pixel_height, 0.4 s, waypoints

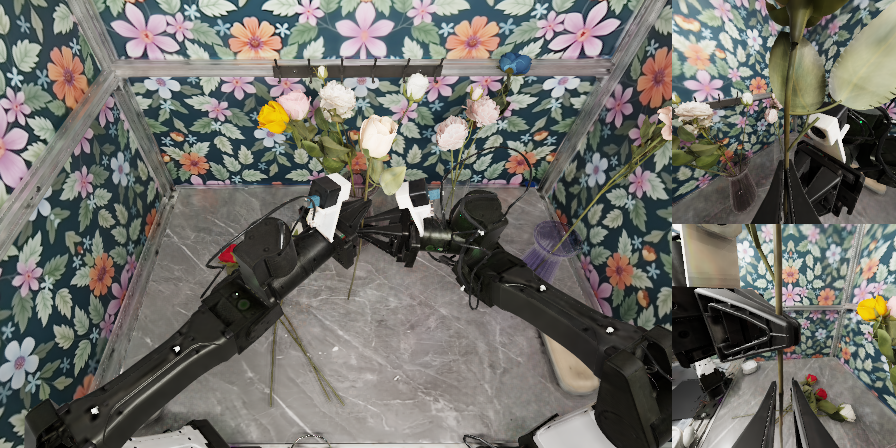R 44 527 422, -99 -6 8, 8 1 100, 16. L 41 465 418, 72 -9 69, 69 2 -72, 4. Camera 886, 0 77 63, 100 0 0

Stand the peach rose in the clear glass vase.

R364229360499501500484 L364206421500499500496
